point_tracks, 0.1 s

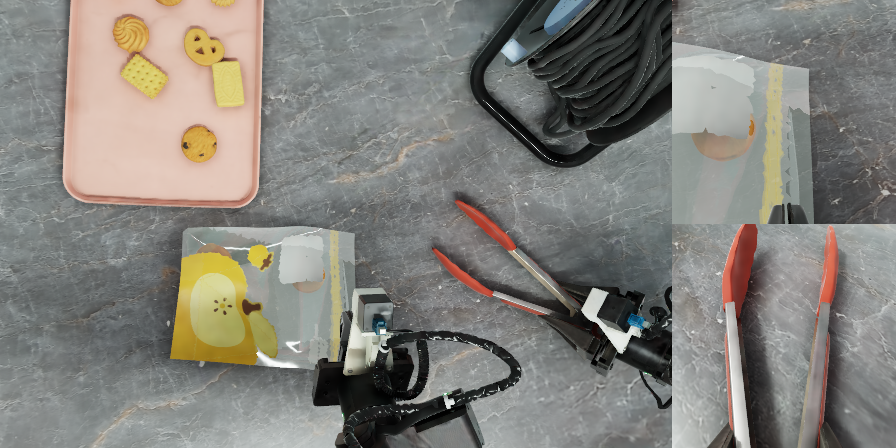R 277 101 906, -81 -40 42, 50 -85 15, 42. L 14 115 832, -17 -64 75, 98 0 22, 2. Camera 854, 20 -8 -98
0: (652.3, 349.8, 0.855)
1: (545.7, 325.6, 0.901)
2: (568.2, 282.8, 0.911)
10: (369.5, 411.1, 0.742)
11: (357.7, 323.7, 0.834)
12: (339.3, 324.3, 0.830)

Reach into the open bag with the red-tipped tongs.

0: (652.1, 350.3, 0.855)
1: (545.5, 326.5, 0.901)
2: (567.6, 283.9, 0.910)
10: (369.7, 411.3, 0.742)
11: (357.1, 323.9, 0.834)
12: (340.2, 324.5, 0.830)
